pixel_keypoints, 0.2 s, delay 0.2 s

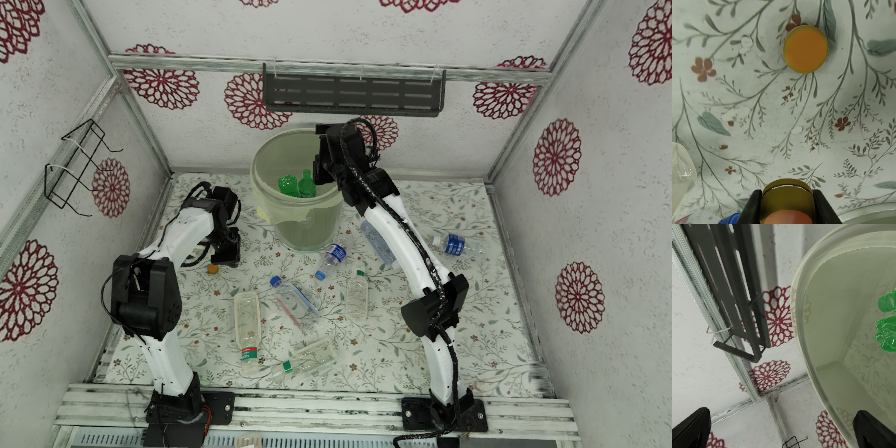R -40 -187 833, -40 -51 76, -9 85 52, 89. L -289 100 985, 3 54 84, -11 -84 54, 29. Camera 956, 2 -56 -83

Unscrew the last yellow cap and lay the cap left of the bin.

R503413508484348503481416509 L390538551400560539399575548
